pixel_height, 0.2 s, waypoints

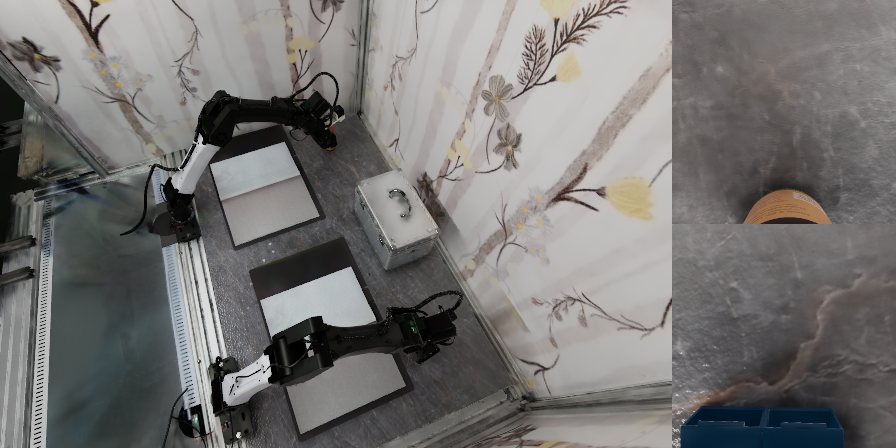R 236 989 207, 33 93 18, 47 0 -88, 71. L -23 969 936, 47 83 30, 54 0 -84, 59. Camera 1012, 0 86 50, 100 0 0

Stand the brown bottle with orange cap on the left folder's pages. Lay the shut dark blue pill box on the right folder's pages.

R419335018500499500475 L329140041500500501475
